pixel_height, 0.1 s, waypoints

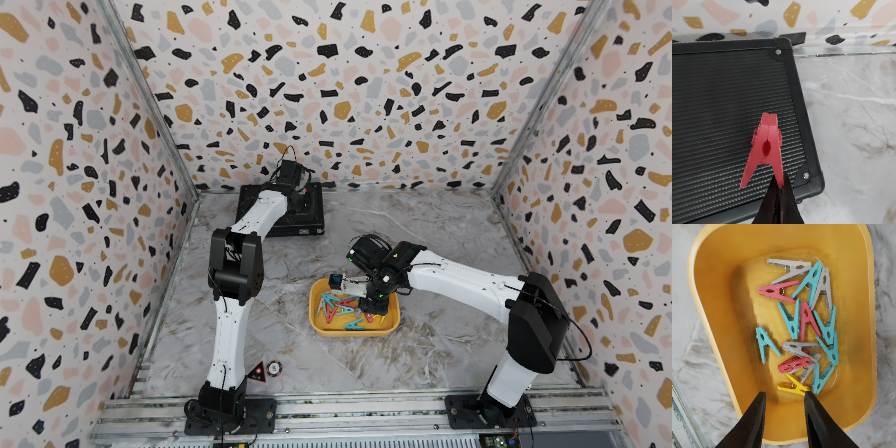R 93 768 368, -19 98 9, 20 -5 98, 31. L -83 766 706, 23 80 56, 97 -20 -12, 2. Camera 879, 1 77 64, 100 -2 0

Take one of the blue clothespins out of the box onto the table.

R363310103497488497499 L306206116501500500498
